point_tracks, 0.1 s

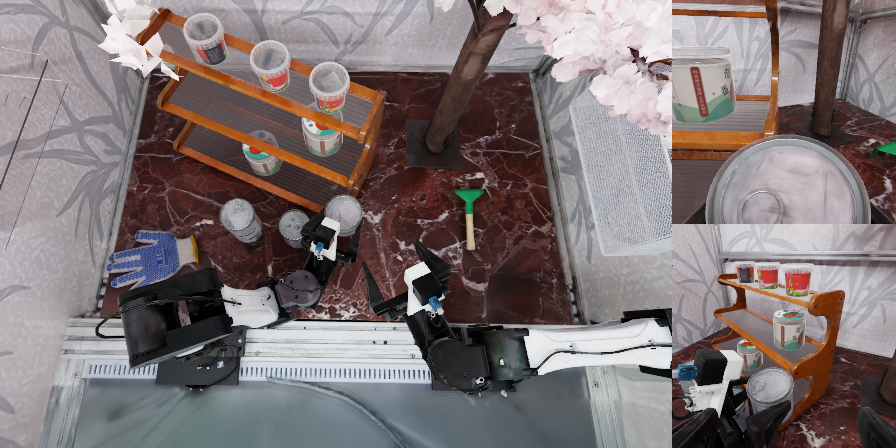R 94 57 586, -41 -85 33, 91 -40 11, 92. L 14 -12 729, 42 -87 26, 91 39 -16, 72. Camera 855, 0 -29 -96
0: (428.4, 326.6, 0.547)
1: (362.0, 272.2, 0.580)
2: (422.5, 244.6, 0.592)
10: (317.8, 270.8, 0.698)
11: (363.3, 226.8, 0.722)
12: (322.7, 209.7, 0.737)

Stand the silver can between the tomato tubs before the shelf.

0: (428.5, 326.6, 0.547)
1: (362.0, 272.2, 0.580)
2: (422.8, 244.5, 0.593)
10: (333.4, 277.1, 0.728)
11: (363.2, 229.1, 0.763)
12: (340.8, 221.7, 0.769)
